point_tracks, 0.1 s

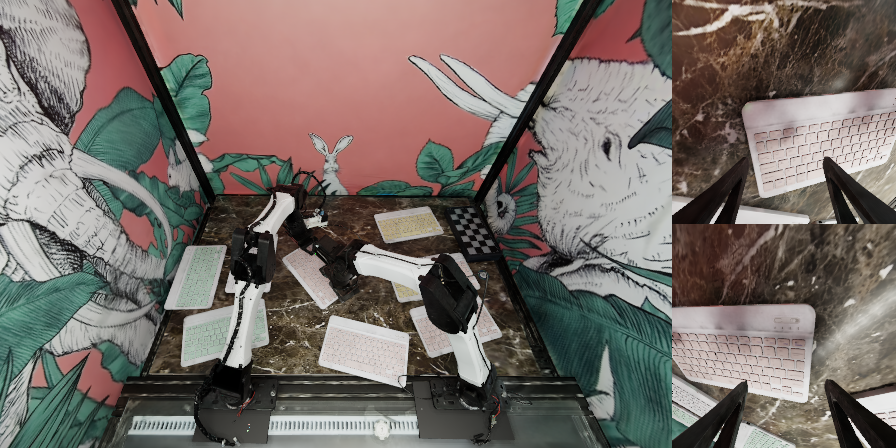R 0 199 906, -15 49 86, 57 75 -33, 79. L -108 79 1008, 22 70 68, 58 46 -67, 77. Camera 869, 1 -64 -77
0: (342.5, 273.3, 0.803)
1: (327.5, 273.3, 0.922)
2: (345.1, 298.6, 0.890)
10: (295.3, 222.5, 0.927)
11: (312.9, 253.3, 0.976)
12: (299.1, 239.4, 1.040)

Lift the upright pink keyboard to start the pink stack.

0: (342.6, 273.7, 0.804)
1: (328.1, 273.7, 0.924)
2: (345.7, 299.3, 0.890)
10: (295.2, 222.6, 0.927)
11: (313.0, 253.5, 0.974)
12: (299.2, 239.5, 1.040)
